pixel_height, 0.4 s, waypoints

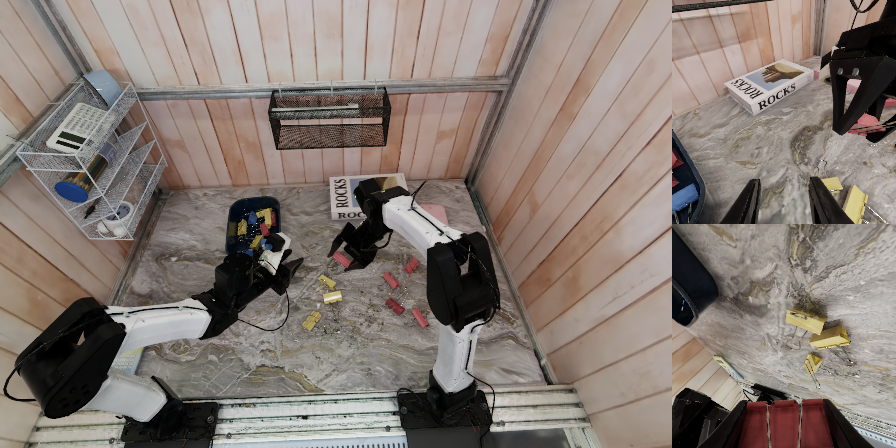R -3 721 471, -58 81 -10, 75 48 -46, 50. L -120 695 465, 61 27 75, 76 6 -64, 33. Camera 857, -1 77 64, 100 2 0

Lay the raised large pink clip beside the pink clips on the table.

R378266115541480480492 L283242140464470505500
